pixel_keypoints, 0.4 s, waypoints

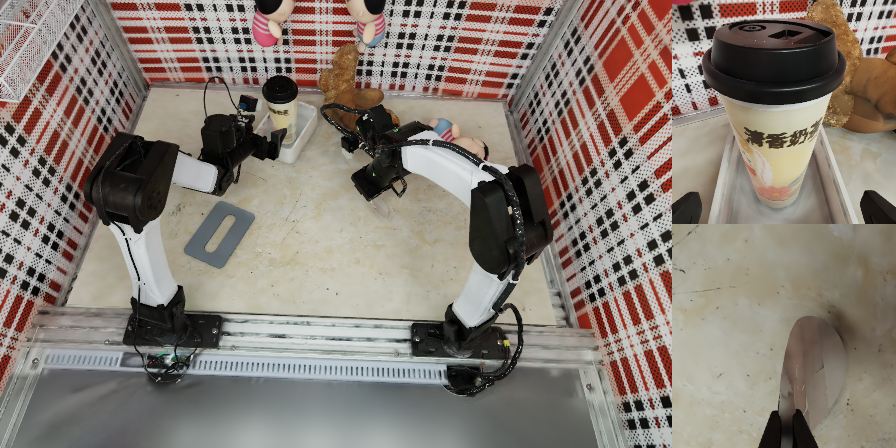R 72 -80 907, -21 27 94, 79 -52 33, 8. L -174 -248 975, 45 -61 65, 88 42 -22, 91. Camera 852, 2 -49 -87

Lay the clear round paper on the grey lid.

R548413483526446487533439484 L402387496451366495413341497
